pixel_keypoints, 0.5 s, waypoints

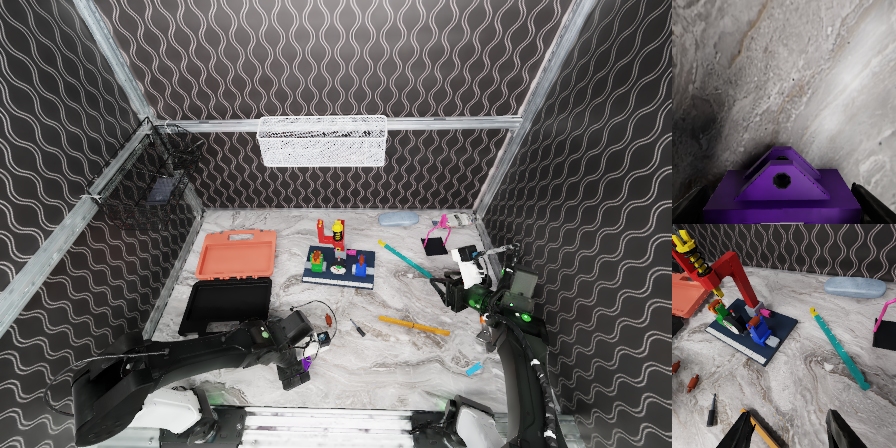R 269 140 728, -46 -23 85, 88 -22 42, 48. L -101 379 789, 27 56 78, 34 71 -62, 94. Camera 870, -3 -66 -75

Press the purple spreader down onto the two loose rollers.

R647614500594589498615575502 L447694509470742505459676511
